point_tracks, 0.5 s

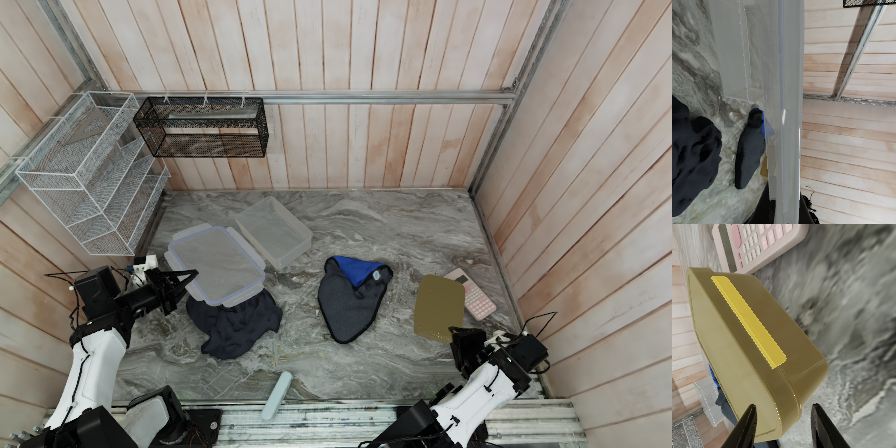R 294 283 827, -17 -11 98, 16 98 13, 36. L -339 121 787, 67 -38 63, 17 -75 -64, 8. Camera 890, 0 -63 -78
0: (483.7, 362.8, 0.710)
1: (453.1, 327.3, 0.824)
2: (455.6, 348.4, 0.831)
10: (139.5, 302.4, 0.711)
11: (192.0, 271.3, 0.777)
12: (193.3, 279.2, 0.796)

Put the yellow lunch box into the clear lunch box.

0: (484.0, 361.8, 0.710)
1: (454.6, 332.6, 0.826)
2: (455.5, 340.0, 0.829)
10: (139.5, 302.4, 0.711)
11: (192.2, 272.5, 0.780)
12: (193.1, 278.1, 0.793)
